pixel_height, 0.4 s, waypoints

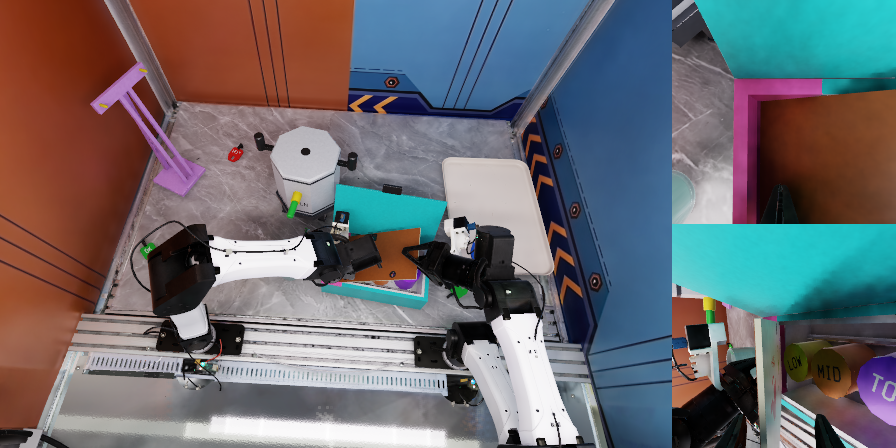R 185 742 308, -68 54 49, 55 82 -14, 40. L 17 835 341, 8 88 47, 98 1 -17, 0. Camera 913, 2 89 46, 100 -2 0

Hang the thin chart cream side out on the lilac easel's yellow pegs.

R412252176504500499499 L337259077499500500500
